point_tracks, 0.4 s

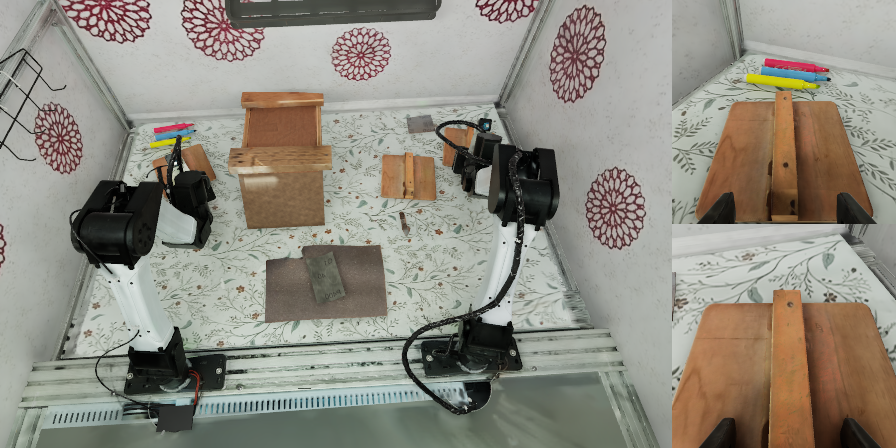R 377 -195 1103, 17 -45 88, 98 15 -11, 56. L -386 -116 1015, -43 -56 71, 89 -39 24, 55. Camera 861, -2 -53 -85
0: (477.2, 168.4, 0.998)
1: (457.1, 152.5, 1.108)
2: (484.9, 156.1, 1.099)
10: (194.4, 203.3, 0.931)
11: (200.1, 173.8, 1.024)
12: (171.6, 184.3, 1.007)

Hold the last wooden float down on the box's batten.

0: (477.1, 168.5, 0.998)
1: (457.9, 152.5, 1.107)
2: (484.1, 156.0, 1.099)
10: (194.3, 203.1, 0.930)
11: (200.1, 173.4, 1.024)
12: (171.5, 184.0, 1.006)
